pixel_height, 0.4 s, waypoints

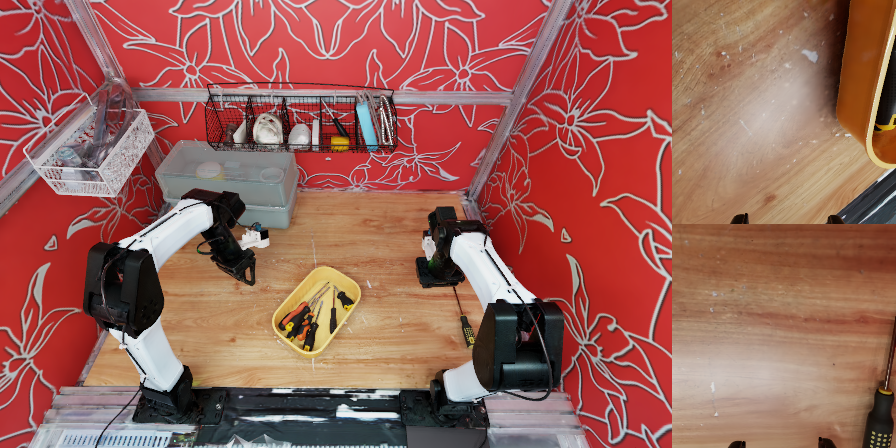R 259 720 425, 3 99 13, 100 -3 4, 32. L -226 718 435, 28 94 -21, 77 -35 -54, 35. Camera 850, 1 75 66, 100 -1 0

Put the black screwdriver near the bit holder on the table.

R411284136500507495501 L233279134500503501501
